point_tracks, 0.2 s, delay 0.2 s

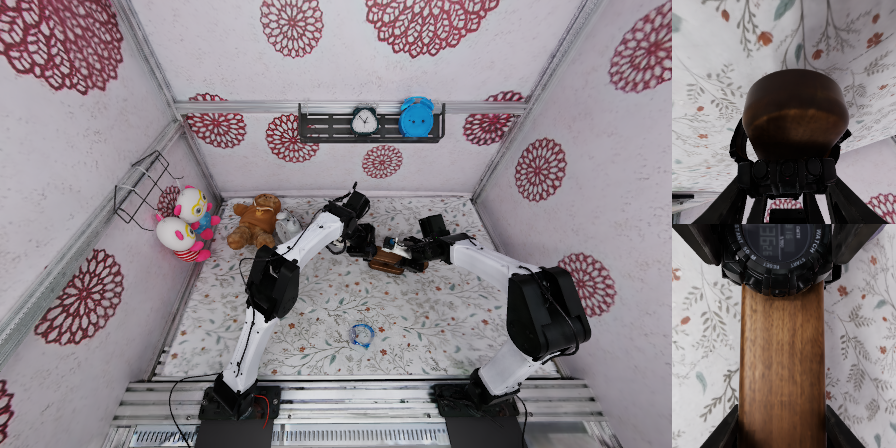R 214 115 844, -42 26 87, 26 -88 39, 51. L 116 85 833, 54 47 70, 25 -88 40, 53. Camera 799, 0 -64 -77
0: (424.8, 252.3, 0.740)
1: (397.3, 267.8, 0.830)
2: (400.7, 248.4, 0.858)
10: (353.0, 233.2, 0.749)
11: (372.7, 239.3, 0.848)
12: (368.5, 259.4, 0.818)

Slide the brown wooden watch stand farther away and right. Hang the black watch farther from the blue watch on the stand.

0: (424.8, 252.2, 0.740)
1: (397.6, 266.0, 0.833)
2: (400.4, 250.0, 0.855)
10: (356.8, 233.9, 0.748)
11: (375.4, 241.1, 0.845)
12: (372.0, 257.6, 0.822)
